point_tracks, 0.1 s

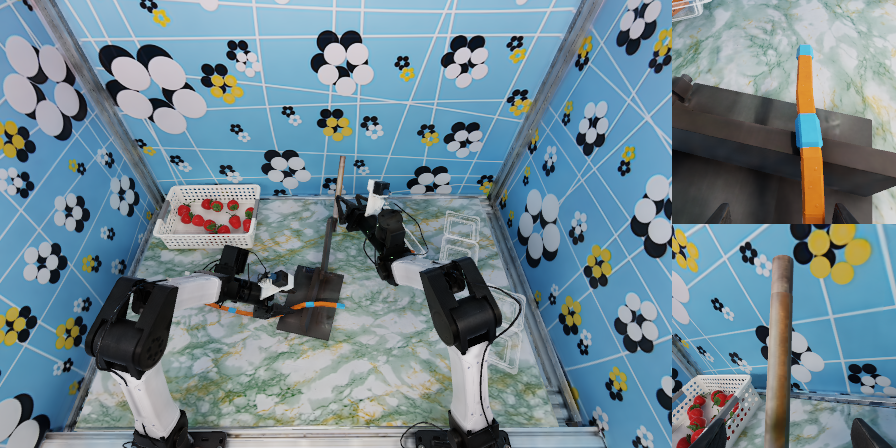R 36 -66 948, -51 -68 53, 77 -9 63, 67. L -119 203 922, 85 29 44, 4 79 -61, 55. Camera 909, -1 -62 -78
0: (374.5, 230.0, 0.884)
1: (336.8, 200.3, 0.921)
2: (361.0, 198.8, 0.975)
10: (246.8, 291.7, 0.869)
11: (290.2, 314.7, 0.899)
12: (291.3, 288.3, 0.945)

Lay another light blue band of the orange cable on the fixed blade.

0: (373.7, 226.4, 0.876)
1: (336.7, 194.1, 0.906)
2: (361.4, 192.8, 0.962)
10: (246.3, 294.8, 0.869)
11: (289.9, 318.6, 0.893)
12: (291.5, 292.0, 0.941)
